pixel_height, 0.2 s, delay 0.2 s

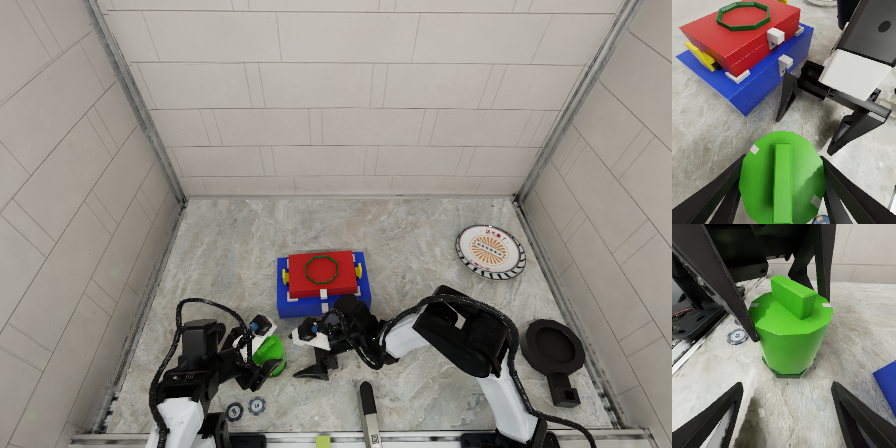R -89 857 322, -91 37 -17, -18 1 98, 90. L -151 807 314, 57 63 53, 68 0 -74, 72. Camera 886, 1 76 65, 100 -1 0

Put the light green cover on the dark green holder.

R297355029500500500499 L268352074498499499495
